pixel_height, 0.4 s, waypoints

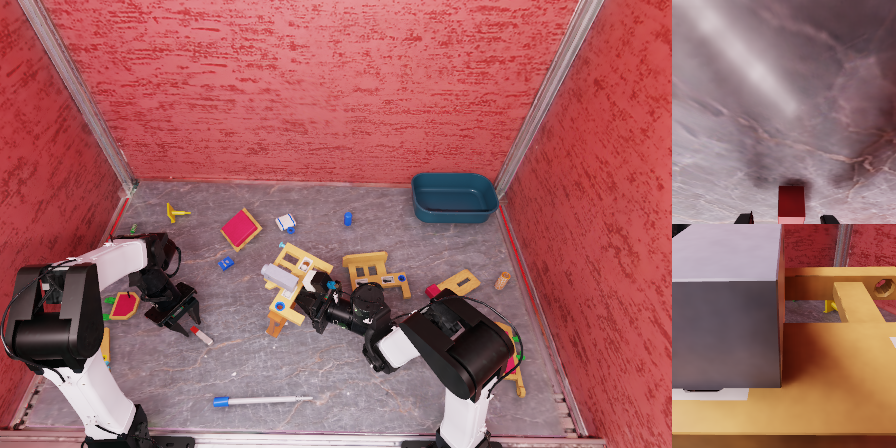R -71 743 411, -90 7 44, 44 -4 90, 8. L -316 846 377, 32 92 -23, 56 1 83, 28. Camera 872, 2 78 63, 100 -2 0

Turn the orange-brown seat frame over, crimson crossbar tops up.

R287300115482496506492 L196313075493494490501
